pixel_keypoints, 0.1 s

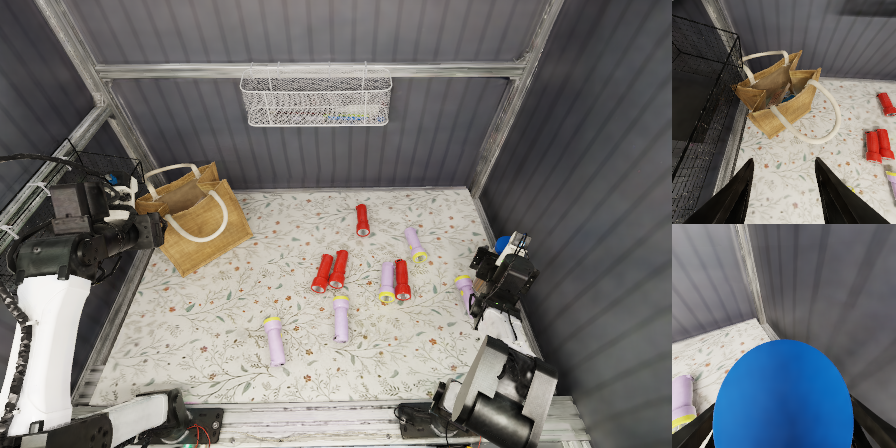R 436 86 841, 47 -43 77, 87 38 -32, 90. L -403 4 696, -6 -16 98, 100 -7 5, 59. Camera 872, -1 -64 -77

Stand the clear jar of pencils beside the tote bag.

R663589500645536501692564498 L279523501333504502292510500
